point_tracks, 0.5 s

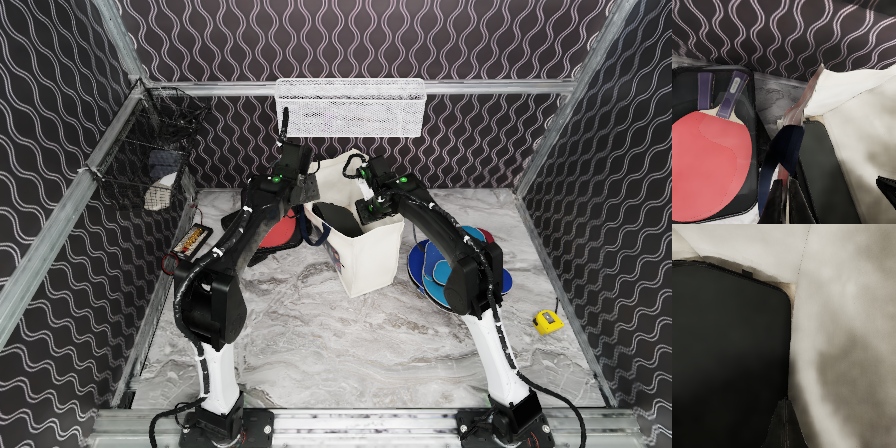R 90 -30 993, -20 18 96, 92 -31 25, 0. L -88 -88 909, 6 -11 99, 98 -20 -8, 6. Camera 892, 0 -63 -77
0: (381.1, 203.7, 0.878)
1: (364.4, 214.7, 0.991)
2: (370.6, 212.6, 0.996)
10: (293.9, 190.7, 0.790)
11: (307.1, 189.1, 0.907)
12: (297.5, 191.2, 0.910)

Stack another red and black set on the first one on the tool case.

0: (370.8, 205.2, 0.865)
1: (338.3, 219.9, 0.961)
2: (370.3, 212.3, 0.994)
10: (294.1, 192.0, 0.796)
11: (306.3, 191.7, 0.915)
12: (299.0, 193.3, 0.917)
